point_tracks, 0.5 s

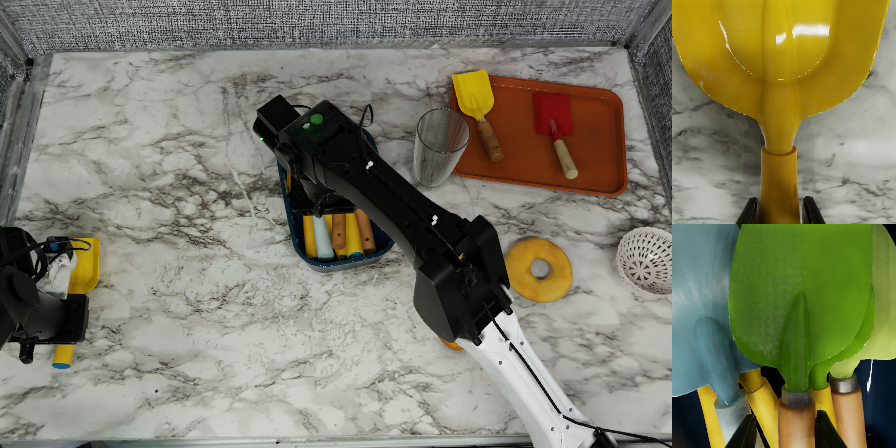R -5 -30 921, 12 27 95, 99 -6 -11, 32. L -398 151 862, -8 29 95, 100 1 8, 22. Camera 881, 0 -41 -91
0: (322.1, 178.8, 0.807)
1: (317.0, 206.2, 0.924)
2: (349.2, 204.1, 0.918)
10: (34.8, 314.1, 0.748)
11: (83.0, 325.4, 0.864)
12: (54.0, 325.5, 0.861)

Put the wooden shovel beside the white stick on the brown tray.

0: (324.2, 180.1, 0.815)
1: (319.7, 209.1, 0.931)
2: (351.6, 206.9, 0.925)
10: (38.6, 319.2, 0.754)
11: (79.6, 332.0, 0.868)
12: (65.9, 332.0, 0.867)
